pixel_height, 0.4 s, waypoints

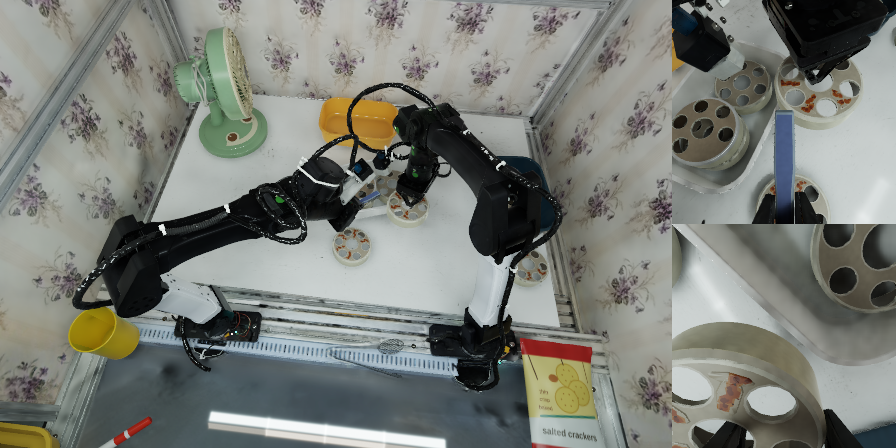R 197 765 508, 4 100 -5, 54 2 84, 42. L 49 699 442, 64 64 43, 56 0 -83, 10. Camera 894, 0 87 49, 100 0 0

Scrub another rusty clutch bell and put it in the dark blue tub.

R415192151505500504458 L360204196501500499490
